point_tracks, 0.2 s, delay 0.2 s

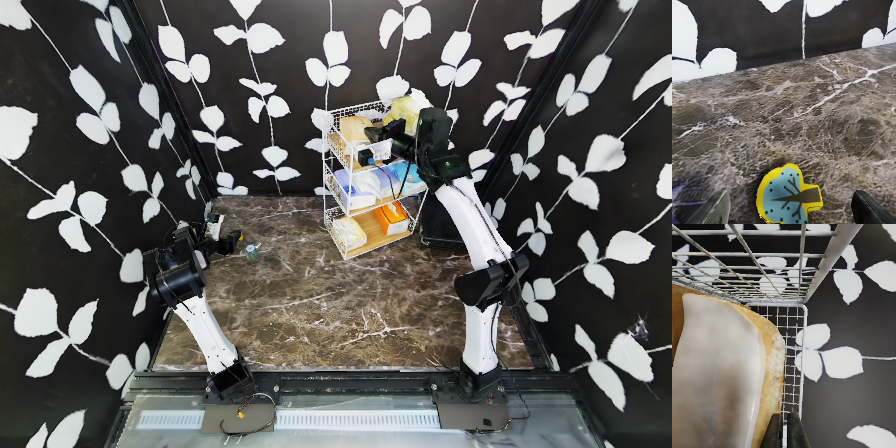R 88 -244 724, -69 -49 52, -5 -69 -72, 5. L -400 34 1023, 31 -42 85, 94 26 -22, 74. Camera 870, 1 -64 -77
0: (406.8, 147.7, 0.661)
1: (369.1, 136.3, 0.733)
2: (369.5, 127.5, 0.715)
10: (206.4, 249.1, 0.921)
11: (240.2, 236.5, 1.012)
12: (218.7, 229.8, 1.033)

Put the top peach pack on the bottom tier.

0: (406.2, 152.4, 0.664)
1: (368.6, 142.7, 0.739)
2: (368.6, 134.2, 0.722)
10: (206.3, 249.1, 0.921)
11: (240.3, 236.5, 1.012)
12: (218.6, 229.7, 1.033)
